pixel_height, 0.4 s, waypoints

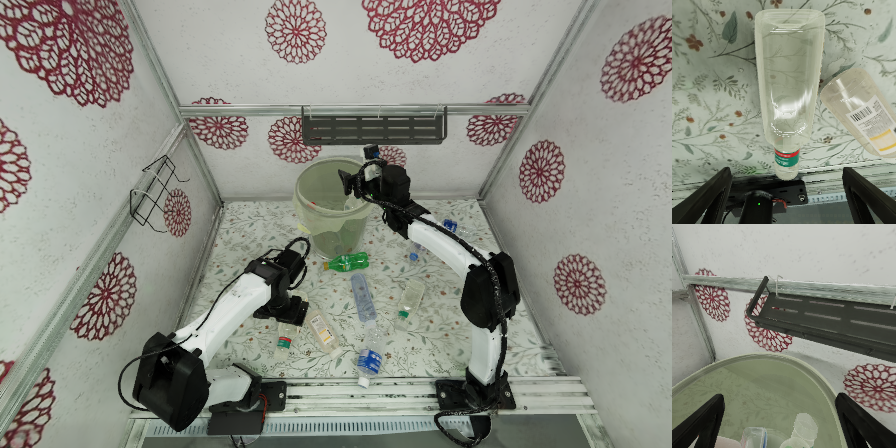R 54 536 659, -50 5 86, 86 0 50, 93. L -151 774 295, -1 100 -1, 98 0 -19, 89. Camera 892, 0 77 64, 100 1 0

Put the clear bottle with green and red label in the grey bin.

R356167358503500501501 L284318118499500500499
